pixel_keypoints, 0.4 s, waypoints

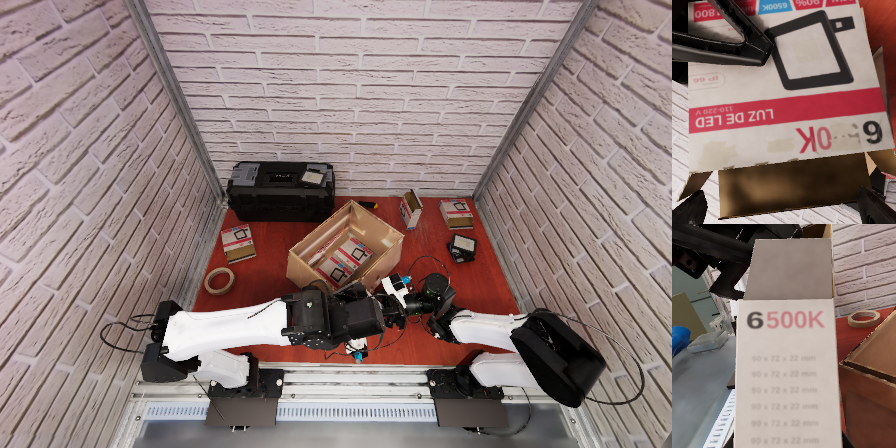R 82 228 717, -99 10 -7, -12 -59 80, 37. L 21 180 662, 20 -8 98, -87 44 22, 92. Camera 893, 2 -63 -78

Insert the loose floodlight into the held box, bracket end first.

R574620499533640504528617495 L487636466480621474523592470
